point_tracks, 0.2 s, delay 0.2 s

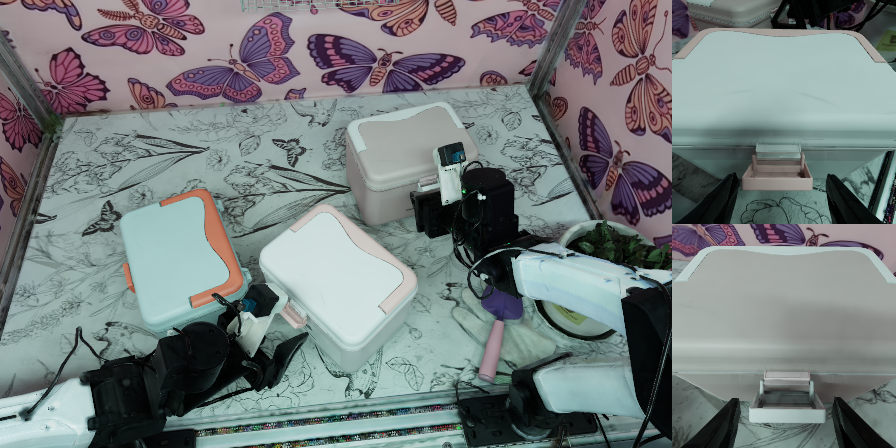R 170 -55 829, -26 -44 86, 95 -25 16, 64. L -74 147 697, 64 -29 71, 71 58 -41, 63. Camera 782, 0 -56 -83
0: (467.3, 223.1, 0.726)
1: (410.6, 198.6, 0.822)
2: (454.9, 187.1, 0.836)
10: (219.2, 364.7, 0.612)
11: (305.1, 342.7, 0.680)
12: (267.6, 305.4, 0.714)

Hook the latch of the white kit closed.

0: (467.3, 223.1, 0.726)
1: (410.5, 198.7, 0.822)
2: (454.9, 187.1, 0.836)
10: (219.9, 365.7, 0.613)
11: (305.4, 342.4, 0.681)
12: (268.1, 305.7, 0.714)
